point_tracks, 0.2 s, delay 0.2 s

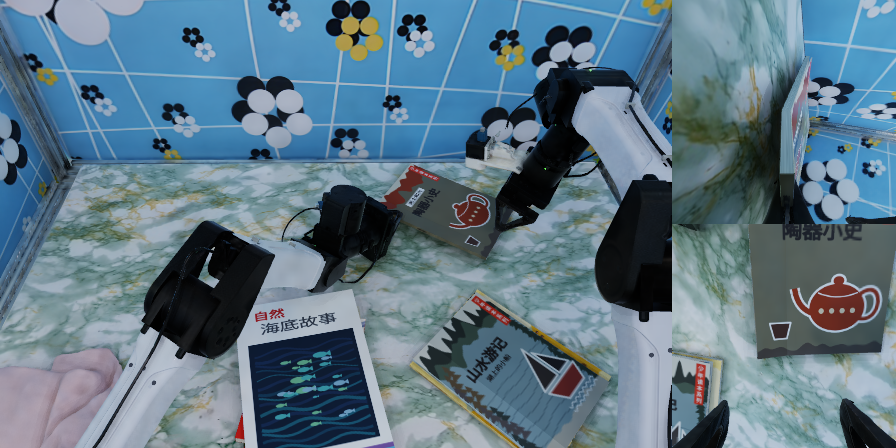R 285 -24 840, -21 58 79, 54 -61 58, 79. L 111 -14 958, 64 -30 70, 19 -83 -53, 5. Camera 716, 0 -68 -73
0: (550.6, 159.5, 0.745)
1: (500.4, 227.9, 0.811)
2: (521.0, 191.9, 0.869)
10: (355.8, 236.8, 0.873)
11: (397.4, 210.7, 0.951)
12: (394.0, 221.8, 0.964)

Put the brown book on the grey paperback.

0: (567.2, 147.2, 0.706)
1: (511.6, 217.5, 0.777)
2: (533.9, 179.7, 0.831)
10: (357.0, 234.5, 0.862)
11: (400.0, 207.7, 0.938)
12: (397.2, 216.7, 0.949)
